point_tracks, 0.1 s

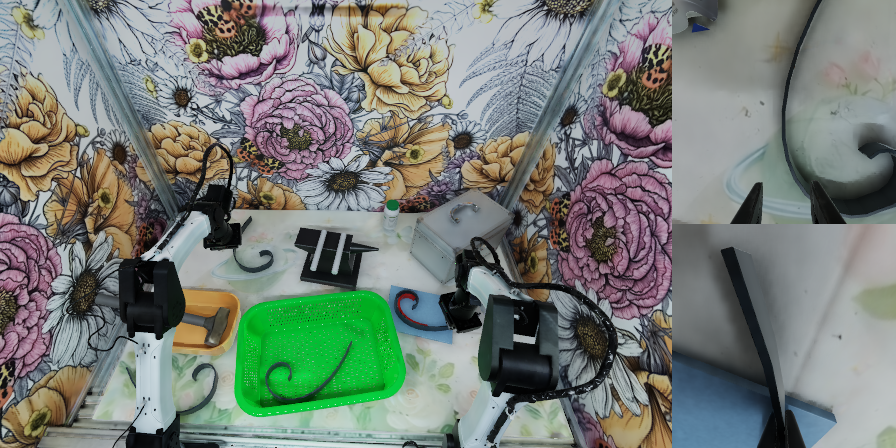R 310 272 908, 0 68 74, 24 72 -66, 4. L -324 62 1032, -5 36 93, 99 -9 9, 31. Camera 877, -1 -68 -73
0: (464.4, 303.0, 0.820)
1: (449.8, 321.7, 0.916)
2: (453.9, 329.8, 0.900)
10: (218.9, 231.1, 0.920)
11: (238.1, 243.7, 1.034)
12: (221.0, 245.4, 1.030)

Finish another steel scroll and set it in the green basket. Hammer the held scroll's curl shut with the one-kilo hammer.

0: (464.3, 303.5, 0.821)
1: (450.4, 323.0, 0.915)
2: (453.9, 329.8, 0.902)
10: (218.9, 230.1, 0.924)
11: (238.3, 241.5, 1.039)
12: (221.6, 243.3, 1.035)
